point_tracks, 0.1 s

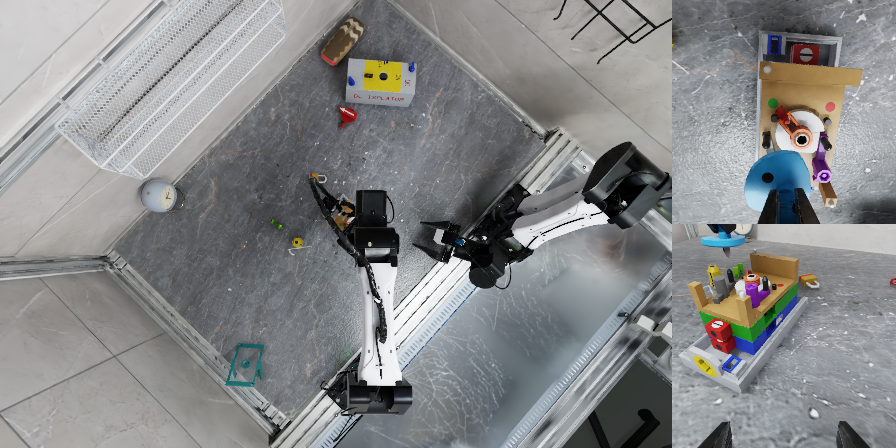R 231 30 855, -89 -30 35, 35 -94 7, 60. L 48 19 781, -12 -5 99, 67 -74 4, 10. Camera 928, 0 -7 -100
0: (467.4, 249.9, 0.814)
1: (416.7, 249.0, 0.853)
2: (426.5, 221.2, 0.858)
10: (365.8, 236.1, 0.662)
11: (359.6, 227.2, 0.781)
12: (351.5, 236.1, 0.780)

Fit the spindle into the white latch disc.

0: (467.4, 249.9, 0.814)
1: (416.7, 248.9, 0.853)
2: (426.4, 221.3, 0.858)
10: (369.3, 230.6, 0.665)
11: (359.2, 219.7, 0.782)
12: (353.0, 224.9, 0.782)
